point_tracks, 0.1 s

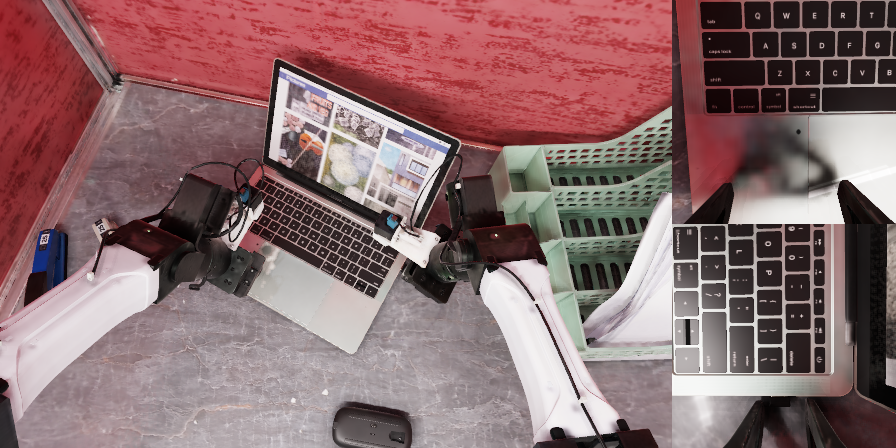R 125 72 780, -36 18 92, 49 -80 35, 33. L -160 57 772, 18 10 98, 87 45 -21, 77. Camera 761, -1 -39 -92
0: (456.8, 260.4, 0.670)
1: (405.8, 282.4, 0.770)
2: (420.1, 255.1, 0.789)
10: (202.4, 257.1, 0.655)
11: (261.3, 273.9, 0.762)
12: (211.7, 245.7, 0.782)

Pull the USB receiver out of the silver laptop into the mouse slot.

0: (455.5, 259.5, 0.669)
1: (404.7, 281.5, 0.770)
2: (419.2, 253.6, 0.789)
10: (203.6, 257.4, 0.662)
11: (261.3, 274.7, 0.769)
12: (212.5, 247.0, 0.789)
